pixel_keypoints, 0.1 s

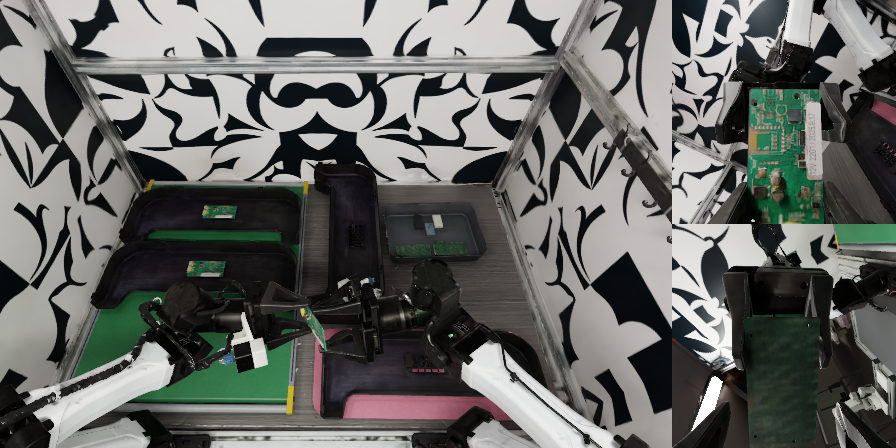R -20 167 616, -98 17 -7, 12 89 44, 73. L -55 155 649, 99 -2 -11, 6 91 41, 47. Camera 911, 1 -61 -79

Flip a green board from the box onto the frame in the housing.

R568628509492613509499683511 L397636502467656499464616506
